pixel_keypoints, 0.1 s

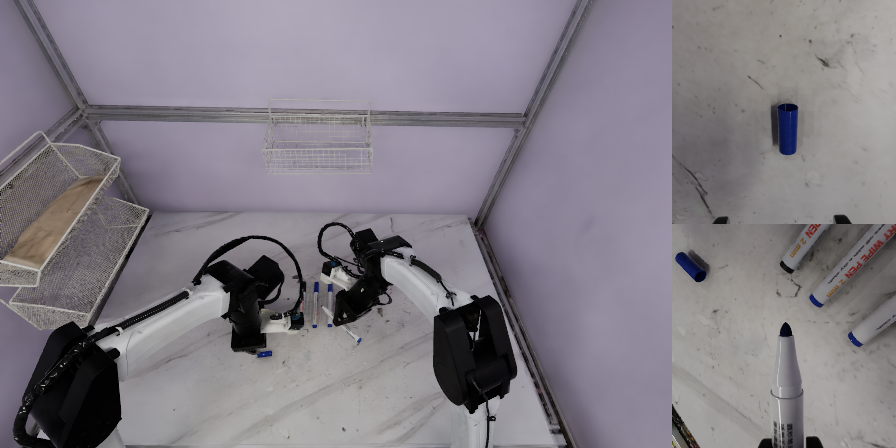R 9 226 783, -51 71 49, 60 -11 79, 12. L -186 267 757, -2 68 74, 13 73 -67, 40. Camera 823, 2 -68 -73

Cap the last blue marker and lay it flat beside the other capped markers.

R533596498501644501506640490 L406651529421706523422664528
